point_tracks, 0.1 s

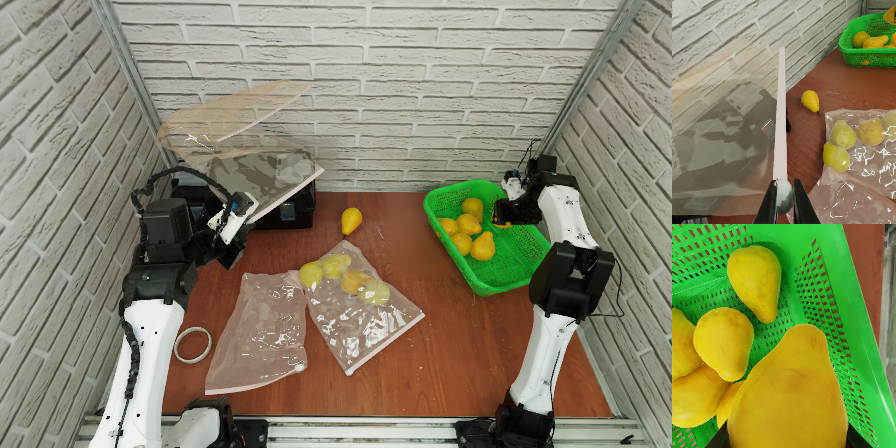R 481 -12 1004, 0 29 96, 100 -3 1, 56. L -180 3 720, 47 -34 82, 72 68 -13, 10. Camera 895, 1 -63 -78
0: (527.5, 205.3, 0.890)
1: (492.1, 220.1, 1.004)
2: (518.6, 219.4, 1.005)
10: (201.6, 248.7, 0.622)
11: (252.4, 230.5, 0.719)
12: (242.3, 220.4, 0.722)

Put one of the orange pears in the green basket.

0: (518.5, 215.3, 0.931)
1: (487.8, 227.3, 1.045)
2: (506.5, 226.8, 1.048)
10: (201.6, 248.7, 0.622)
11: (250.7, 228.9, 0.719)
12: (244.0, 222.2, 0.722)
